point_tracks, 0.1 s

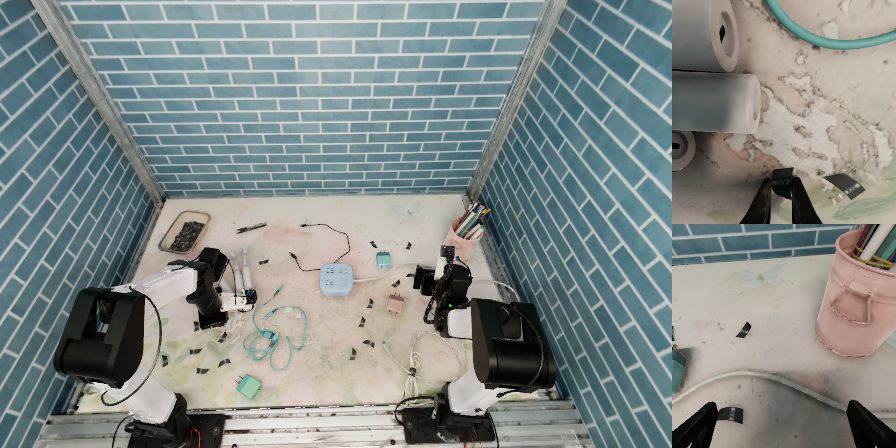R 286 133 960, 7 -37 92, 100 7 -5, 92. L -318 266 912, 0 64 77, 34 72 -60, 16. Camera 881, 0 -65 -76
0: (444.7, 293.5, 0.849)
1: (415.6, 268.4, 0.963)
2: (455.0, 271.5, 0.957)
10: (207.3, 300.4, 0.820)
11: (221.0, 326.8, 0.901)
12: (219.3, 315.1, 0.923)

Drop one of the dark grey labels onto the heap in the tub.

0: (444.7, 293.5, 0.849)
1: (415.6, 268.3, 0.963)
2: (455.0, 271.5, 0.957)
10: (208.1, 300.6, 0.822)
11: (221.2, 324.7, 0.907)
12: (220.2, 318.2, 0.920)
